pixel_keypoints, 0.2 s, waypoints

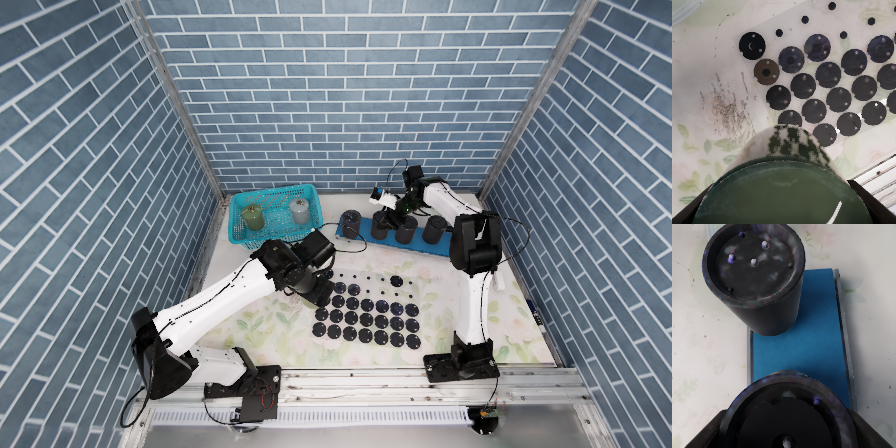R 168 -17 996, -57 39 72, 28 -73 62, 69. L -62 172 739, 16 39 91, 85 41 -33, 78. Camera 883, -1 -63 -78

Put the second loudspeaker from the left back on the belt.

R571474505544507508548483501 L465581500490607503465584498
